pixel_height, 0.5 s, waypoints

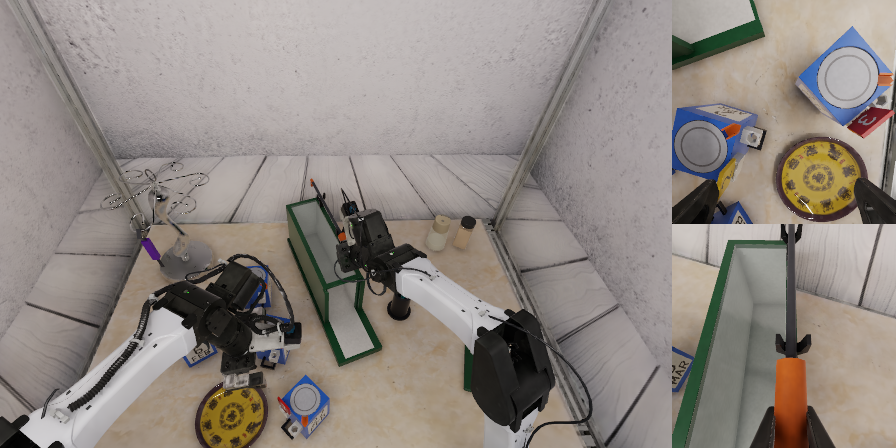R 44 669 567, -29 64 72, 93 1 37, 20. L -133 697 302, 33 94 7, 9 5 -100, 94. Camera 863, 1 72 69, 100 -2 0

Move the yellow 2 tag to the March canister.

R349249192499500500527 L254330157496536491451
